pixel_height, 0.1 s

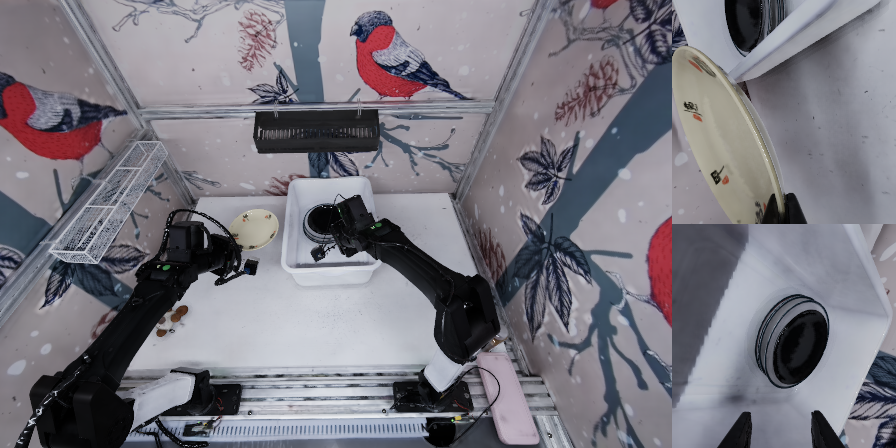R -5 678 511, -37 75 55, -43 -66 62, 37. L -288 657 458, 32 63 71, -25 78 -58, 5. Camera 877, -1 77 64, 100 2 0

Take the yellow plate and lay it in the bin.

R339244218500483501501 L248248241498509501495
